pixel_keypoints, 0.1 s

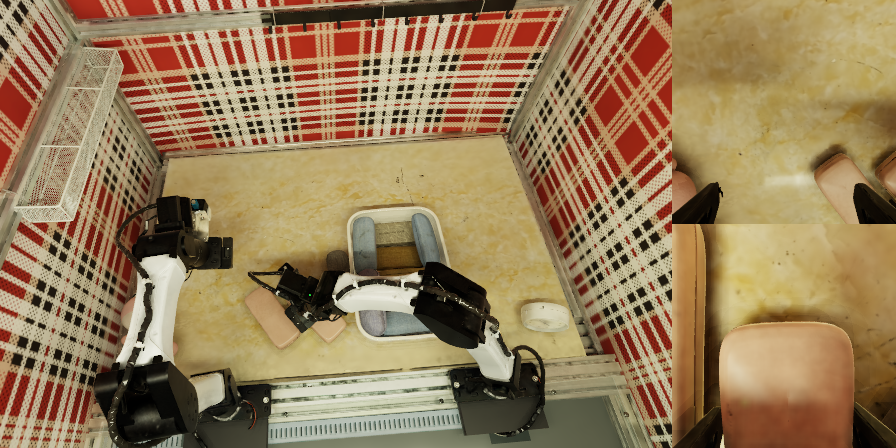R -67 207 985, -21 25 94, 72 -61 32, 79. L -289 71 895, 2 12 99, 100 -3 -2, 89. Camera 977, -2 -51 -86

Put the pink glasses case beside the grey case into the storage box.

R481618502459640503486604501 L355542500398545500353547500
